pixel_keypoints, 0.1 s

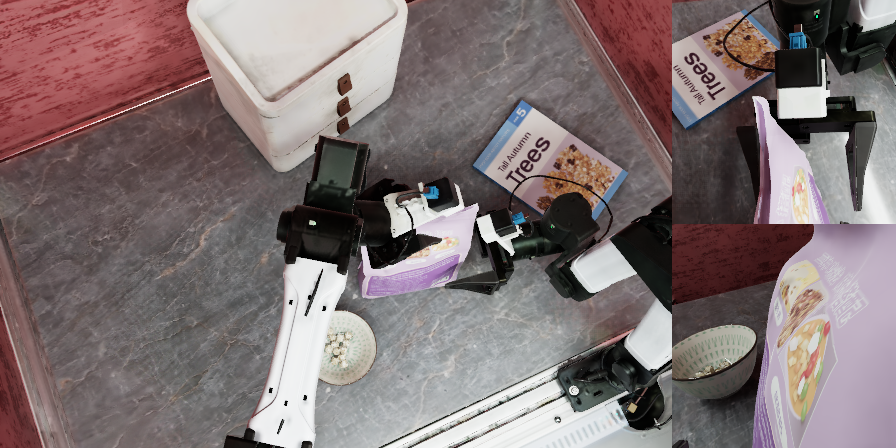R 172 51 933, -98 20 1, -18 -90 40, 87. L 123 2 812, 78 3 62, 20 94 -29, 45. Camera 1018, 1 -25 -97

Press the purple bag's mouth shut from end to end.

R696521502628588500613492507 L509502493576539507563468505
